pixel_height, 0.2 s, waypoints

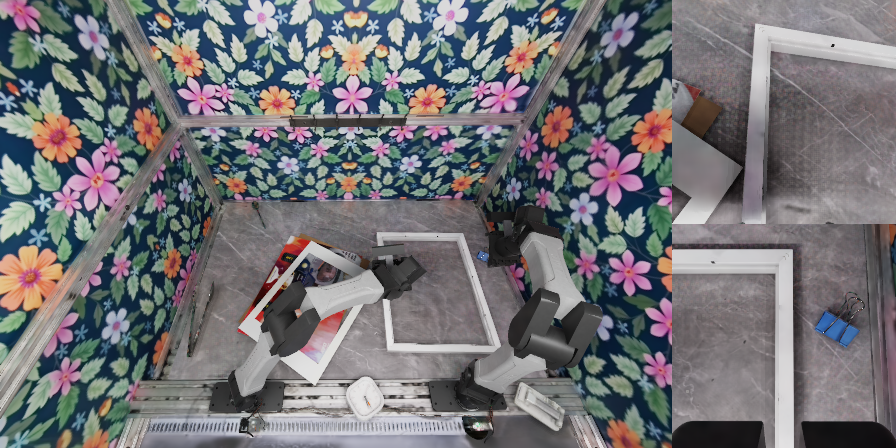R 479 763 439, 1 91 43, 100 0 -2, 0. L 177 822 411, 17 71 68, 98 -21 -2, 58. Camera 903, -1 78 63, 100 1 0

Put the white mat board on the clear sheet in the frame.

R490265140500500500500 L394275126503500498499
